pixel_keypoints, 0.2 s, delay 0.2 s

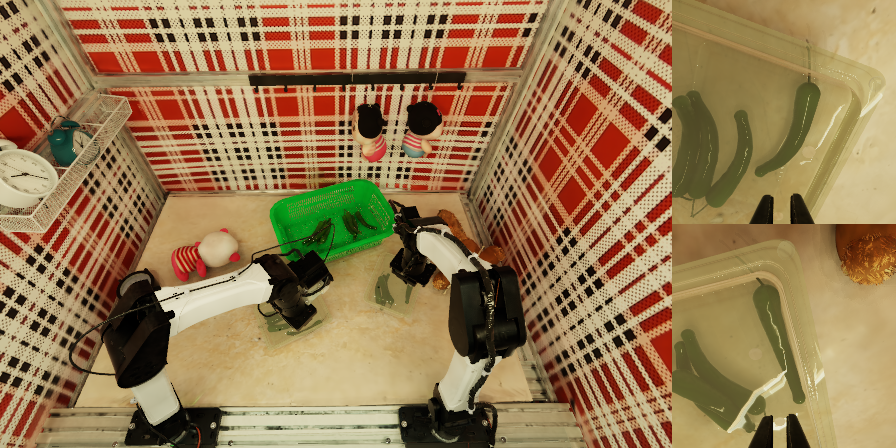R 201 158 894, 8 60 80, 79 45 -41, 10. L -94 240 828, 8 58 81, 72 53 -45, 12. Camera 877, -1 -64 -77

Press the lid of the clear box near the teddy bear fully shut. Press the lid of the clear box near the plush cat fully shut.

R578535436561561452583575445 L425600407453635417437610435
